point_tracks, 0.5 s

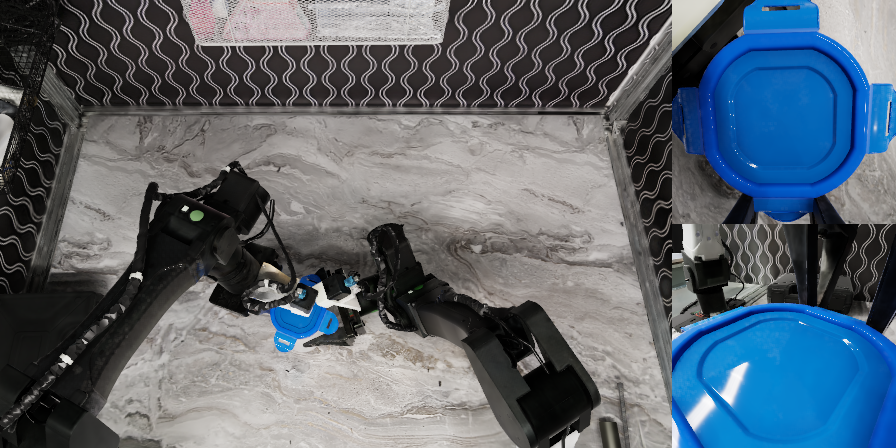R -52 155 831, -94 35 2, -31 -86 41, 77. L -105 115 791, 31 49 82, -39 85 -36, 33. Camera 911, -2 -41 -91
0: (373.3, 293.4, 0.829)
1: (312.9, 347.6, 0.811)
2: (295.7, 292.1, 0.851)
10: (231.3, 265.6, 0.693)
11: (260.7, 313.9, 0.782)
12: (275.7, 283.2, 0.800)

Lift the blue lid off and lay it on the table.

0: (373.3, 293.4, 0.829)
1: (309.1, 335.5, 0.819)
2: (299.2, 303.4, 0.843)
10: (211.4, 261.9, 0.679)
11: (250.3, 308.0, 0.767)
12: (261.0, 285.9, 0.780)
